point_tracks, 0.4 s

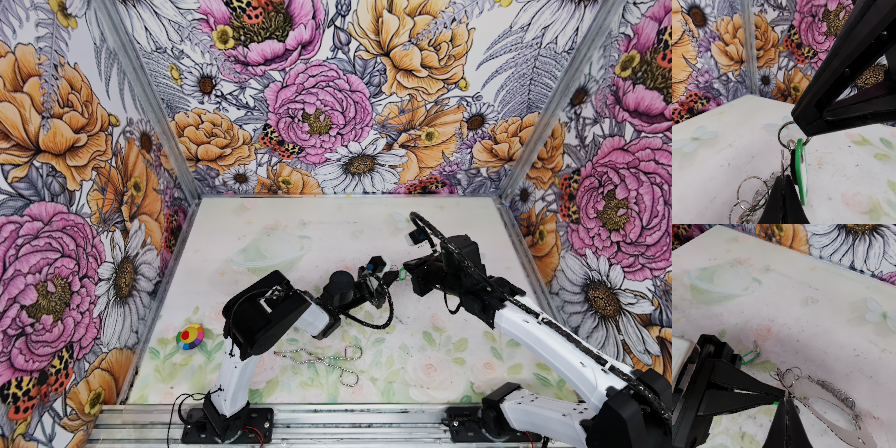R 179 106 819, -48 -10 87, 82 -41 40, 1. L 159 134 869, 88 -35 33, 48 66 -58, 2. Camera 886, 0 -65 -76
0: (445.1, 278.3, 0.715)
1: (404.9, 268.3, 0.815)
2: (411.1, 264.4, 0.823)
10: (357.2, 293.7, 0.830)
11: (398.6, 277.9, 0.863)
12: (393.8, 271.7, 0.875)

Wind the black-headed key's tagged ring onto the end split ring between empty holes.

0: (449.0, 283.2, 0.719)
1: (409.8, 274.1, 0.822)
2: (415.7, 270.4, 0.829)
10: (356.5, 292.9, 0.832)
11: (397.0, 275.5, 0.866)
12: (392.5, 270.0, 0.877)
